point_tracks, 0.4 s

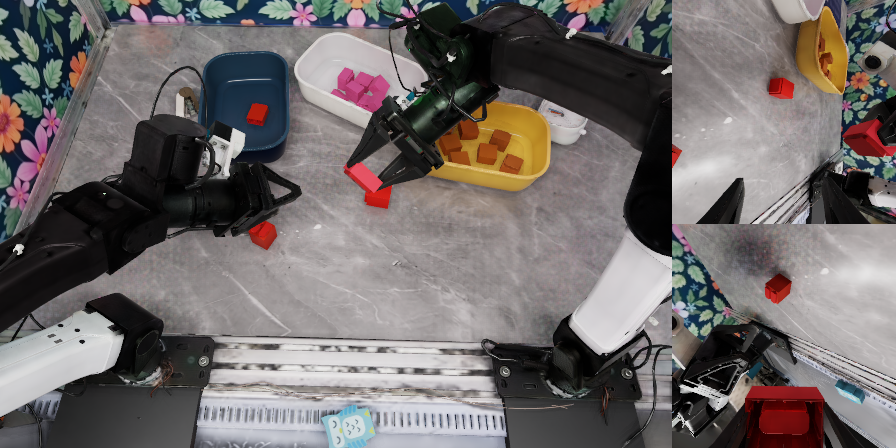R 43 -73 626, -71 58 40, 71 58 40, 47. L -79 -34 646, 73 -6 68, 62 -38 -69, 57. Camera 693, 0 -48 -88
0: (436.6, 112.2, 0.578)
1: (350.7, 155.6, 0.613)
2: (383.5, 186.1, 0.640)
10: (202.7, 201.9, 0.564)
11: (295.9, 188.2, 0.619)
12: (267.1, 210.8, 0.672)

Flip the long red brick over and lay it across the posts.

0: (438.1, 107.9, 0.579)
1: (350.6, 148.1, 0.602)
2: (374.8, 177.7, 0.624)
10: (212.1, 200.2, 0.558)
11: (311.4, 179.4, 0.578)
12: (288.9, 184.5, 0.647)
